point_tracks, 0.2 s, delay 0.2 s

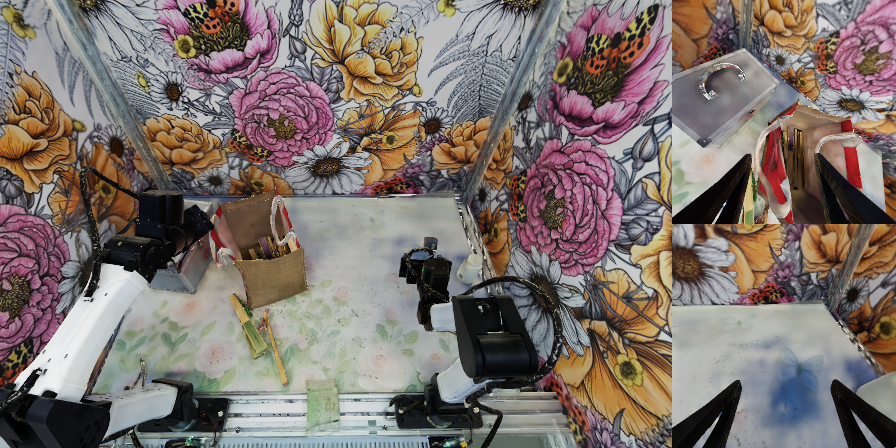R 259 102 932, 11 -48 87, 99 5 -10, 93. L -345 2 753, -11 -21 97, 80 -60 -4, 65. Camera 878, 0 -65 -76
0: (427.8, 283.5, 0.828)
1: (403.0, 256.5, 0.938)
2: (441.1, 258.9, 0.927)
10: (174.9, 237.0, 0.637)
11: (208.3, 214.2, 0.751)
12: (180.9, 235.1, 0.755)

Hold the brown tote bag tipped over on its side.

10: (181.2, 238.9, 0.638)
11: (210.3, 224.2, 0.760)
12: (187.3, 244.5, 0.755)
